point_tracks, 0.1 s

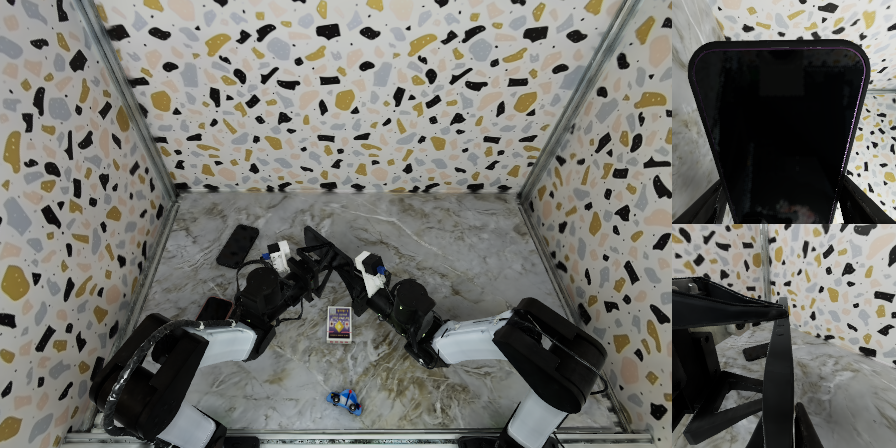R 21 106 837, -71 -52 48, 71 -53 47, 15. L -18 77 834, 70 -53 48, 1 -67 -74, 74. Camera 889, 1 -65 -76
0: (386.7, 304.8, 0.780)
1: (339.9, 275.9, 0.829)
2: (350.7, 266.7, 0.845)
10: (287.0, 291.6, 0.776)
11: (327.8, 245.4, 0.799)
12: (328.1, 270.7, 0.869)

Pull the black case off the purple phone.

0: (386.9, 304.5, 0.779)
1: (340.2, 275.3, 0.828)
2: (350.6, 266.5, 0.843)
10: (286.9, 291.6, 0.776)
11: (327.8, 246.9, 0.803)
12: (328.0, 269.4, 0.865)
